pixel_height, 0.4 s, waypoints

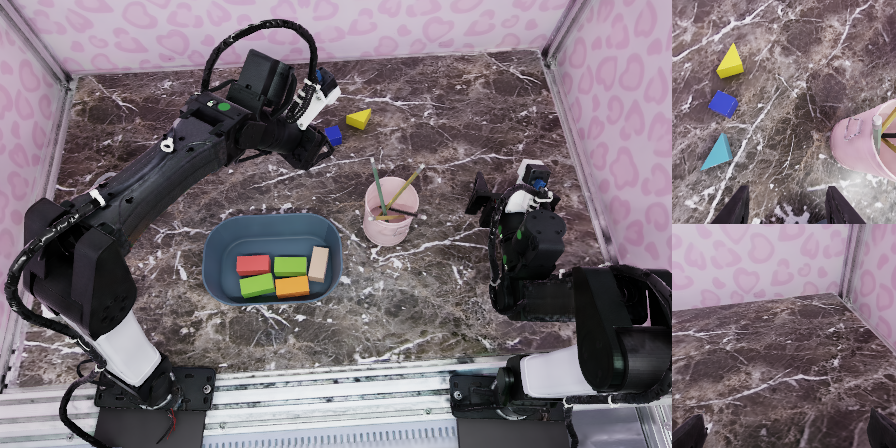R 312 741 407, 7 21 97, 100 5 -8, 94. L -31 672 444, 54 77 34, 66 -14 -74, 48. Camera 851, 0 92 40, 100 0 0

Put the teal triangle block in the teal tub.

R506181110 L300146074508552517501
